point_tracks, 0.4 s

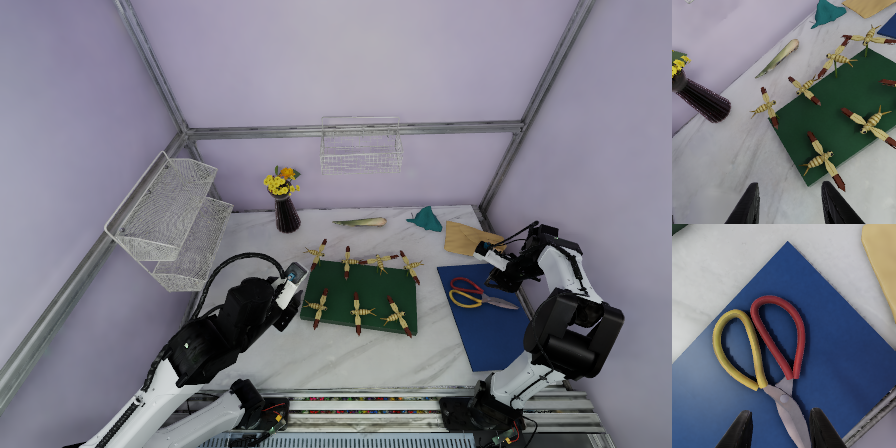R 479 170 847, -21 42 88, 67 -59 44, 33. L -104 150 647, 37 -24 90, 77 62 -15, 40. Camera 884, -3 -66 -75
0: (523.0, 268.4, 0.741)
1: (487.8, 285.2, 0.835)
2: (495.2, 273.4, 0.858)
10: (260.5, 315.2, 0.539)
11: (301.5, 296.4, 0.642)
12: (282.4, 279.6, 0.651)

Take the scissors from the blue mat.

0: (519.6, 267.9, 0.747)
1: (487.2, 288.4, 0.835)
2: (493.2, 276.5, 0.861)
10: (260.1, 314.2, 0.532)
11: (302.7, 297.5, 0.634)
12: (284.9, 279.6, 0.644)
